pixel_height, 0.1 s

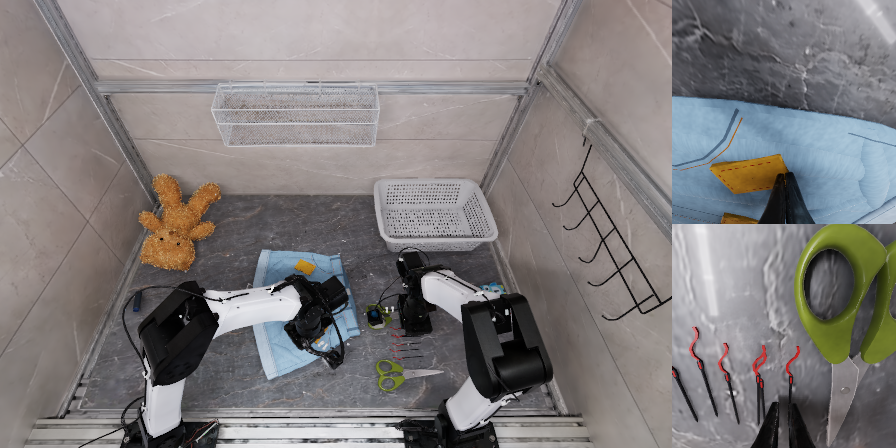R 199 861 374, 0 100 1, -7 -1 100, 9. L -64 857 348, -3 99 10, -78 4 -63, 0. Camera 883, 0 76 65, 100 -1 0

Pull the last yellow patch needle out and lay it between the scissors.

R405320049496498503501 L309338008500501502500
